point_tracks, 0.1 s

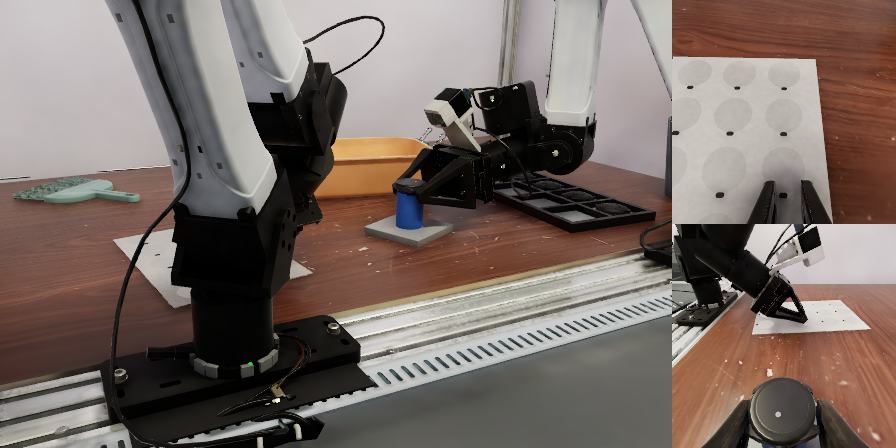R 99 -43 792, -86 31 -41, -49 -26 83, 44. L -102 13 726, -40 41 82, 83 -21 51, 17. Camera 266, 0 -95 -32
0: (484.1, 164.7, 0.841)
1: (428.3, 195.6, 0.766)
2: (398.9, 185.2, 0.819)
10: (282.3, 187.9, 0.628)
11: (263.2, 231.6, 0.736)
12: (234.6, 238.4, 0.717)

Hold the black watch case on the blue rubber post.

0: (484.0, 164.6, 0.841)
1: (425.1, 194.3, 0.771)
2: (401.7, 186.1, 0.813)
10: (282.7, 190.7, 0.629)
11: (262.7, 236.0, 0.735)
12: (234.5, 242.3, 0.716)
